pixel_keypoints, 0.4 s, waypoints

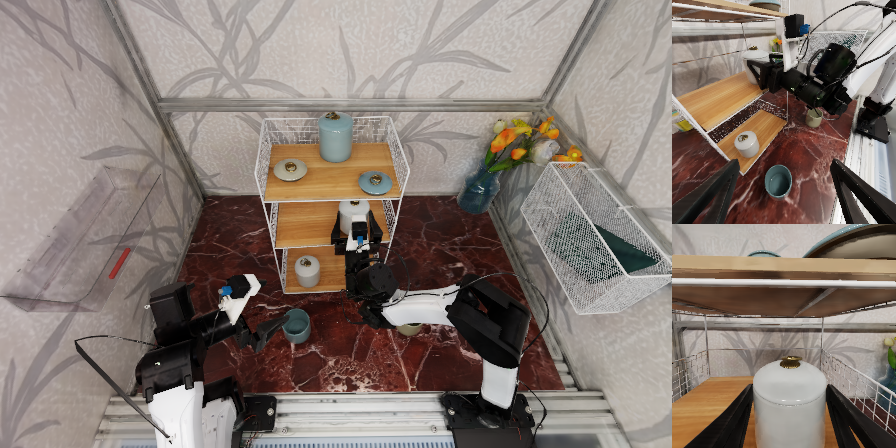R 45 -18 747, -3 -93 37, 100 -2 3, 73. L -135 161 637, 78 -26 58, 59 63 -51, 94. Camera 880, 1 -63 -77

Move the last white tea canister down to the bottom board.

R524571482504497483537496483 L378655501450651497422585503
